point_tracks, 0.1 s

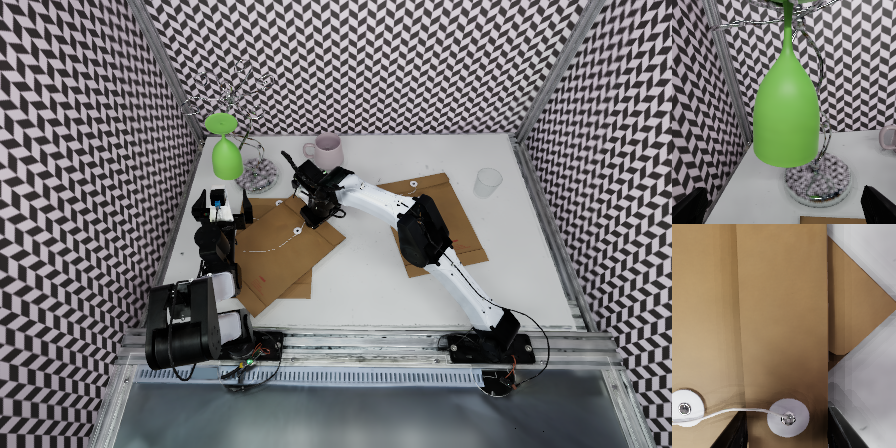R -64 -15 1038, -25 34 91, 72 -56 41, 47. L -286 -77 882, -12 -88 47, 98 -3 19, 94. Camera 895, -2 -53 -85
0: (323.7, 203.5, 0.930)
1: (306.5, 225.4, 1.024)
2: (323.2, 213.1, 1.052)
10: (223.0, 235.8, 0.825)
11: (247.4, 193.8, 0.892)
12: (201.2, 194.6, 0.871)

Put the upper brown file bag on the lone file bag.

0: (324.1, 202.8, 0.932)
1: (312.1, 220.1, 1.036)
2: (318.2, 215.8, 1.046)
10: (223.1, 235.9, 0.825)
11: (247.5, 193.8, 0.892)
12: (201.3, 194.7, 0.871)
